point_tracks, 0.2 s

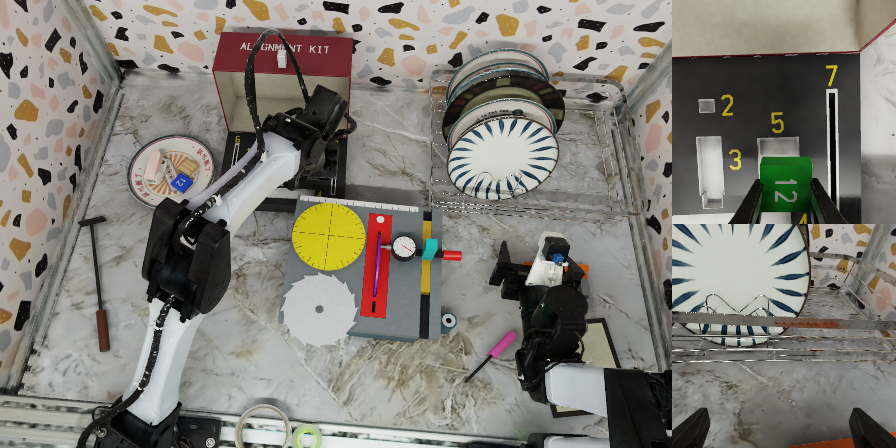R 349 49 868, 16 -74 65, 99 13 -11, 93. L -45 -115 960, 3 3 100, 100 7 -4, 31. Camera 887, 1 -43 -90
0: (538.9, 308.9, 0.790)
1: (499.3, 247.3, 0.874)
2: (564.6, 255.6, 0.862)
10: (307.7, 155.5, 0.840)
11: (326.2, 166.8, 0.959)
12: (300.4, 165.1, 0.960)

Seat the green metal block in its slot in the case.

0: (538.9, 308.9, 0.790)
1: (499.3, 247.1, 0.873)
2: (564.5, 255.5, 0.862)
10: (306.0, 153.7, 0.854)
11: (315.7, 168.7, 0.973)
12: (305.7, 168.0, 0.973)
